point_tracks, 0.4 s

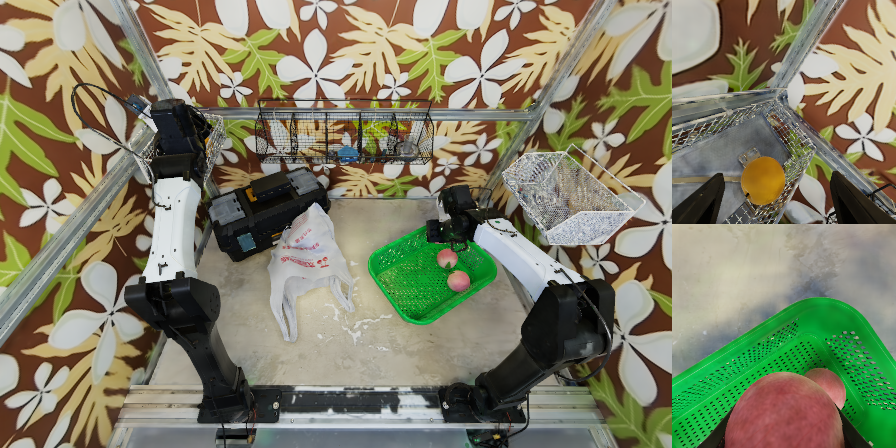R 325 34 805, 7 15 99, 100 0 -7, 54. L -394 -245 640, -52 -56 64, 69 -72 -7, 76. Camera 802, 0 -63 -77
0: (452.6, 229.6, 0.686)
1: (426.3, 234.5, 0.807)
2: (450.1, 234.6, 0.802)
10: (186.8, 144.5, 0.563)
11: (192.5, 113.2, 0.637)
12: (167.8, 141.3, 0.643)

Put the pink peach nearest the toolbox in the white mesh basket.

0: (467.7, 216.3, 0.645)
1: (448.2, 219.4, 0.766)
2: (459.6, 220.6, 0.761)
10: (181.8, 148.0, 0.520)
11: (190.1, 114.7, 0.596)
12: (162.0, 143.5, 0.600)
